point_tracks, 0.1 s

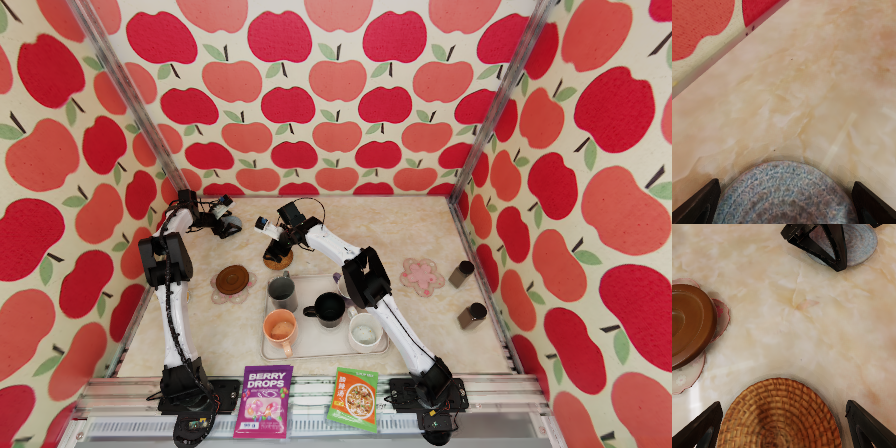R -232 84 996, -70 34 63, 25 -71 66, 91. L -407 -10 1111, 60 4 80, 59 65 -48, 92. Camera 868, 1 -64 -77
0: (291.3, 237.0, 0.920)
1: (264.6, 259.7, 0.959)
2: (277.2, 235.9, 1.033)
10: (204.6, 219.9, 1.015)
11: (240.0, 230.9, 1.084)
12: (228.3, 212.7, 1.138)

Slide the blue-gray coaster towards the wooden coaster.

0: (288.4, 239.2, 0.932)
1: (261.1, 261.2, 0.967)
2: (272.4, 236.3, 1.039)
10: (199.7, 222.0, 1.008)
11: (235.1, 233.3, 1.082)
12: (221.8, 217.0, 1.136)
